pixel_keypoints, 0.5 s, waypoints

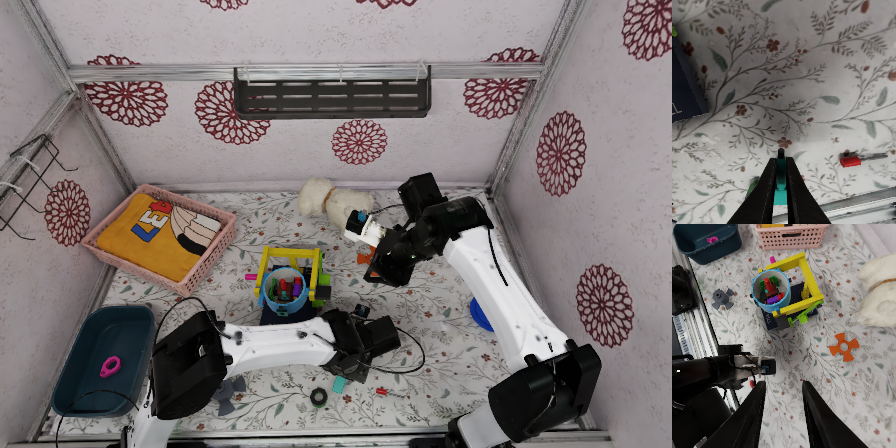R 74 88 756, -51 41 75, 39 -67 63, 36. L 23 308 853, 4 44 90, 93 30 -19, 9. Camera 900, 0 -65 -76

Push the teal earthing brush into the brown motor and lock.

R541527531516599513517570513 L509697487519692499513683498
